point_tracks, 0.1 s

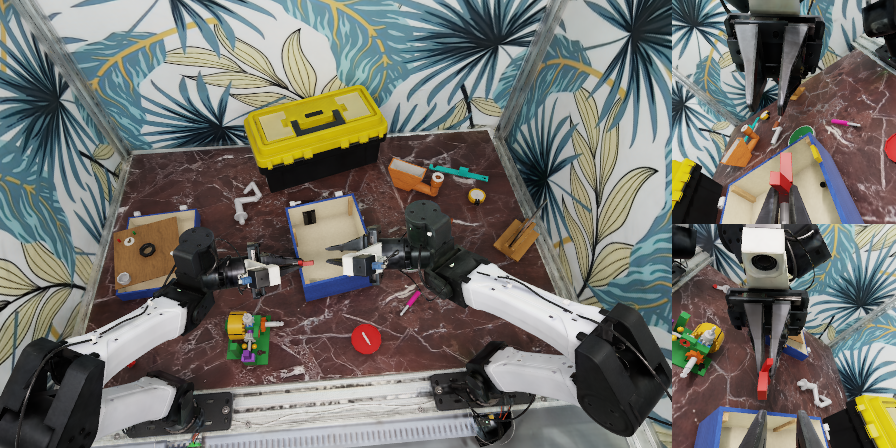R -4 58 738, -97 4 24, -7 -99 -9, 22. L -78 78 767, 97 -11 22, 10 99 5, 9. Camera 882, -1 -55 -84
0: (398.2, 253.7, 0.708)
1: (334.4, 266.2, 0.740)
2: (332.9, 244.3, 0.736)
10: (232.5, 272.6, 0.741)
11: (296.6, 271.4, 0.768)
12: (295.0, 256.5, 0.766)

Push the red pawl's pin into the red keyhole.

0: (399.3, 255.9, 0.716)
1: (336.9, 270.1, 0.749)
2: (334.8, 248.3, 0.747)
10: (231.8, 271.4, 0.740)
11: (295.7, 267.0, 0.767)
12: (294.5, 256.9, 0.765)
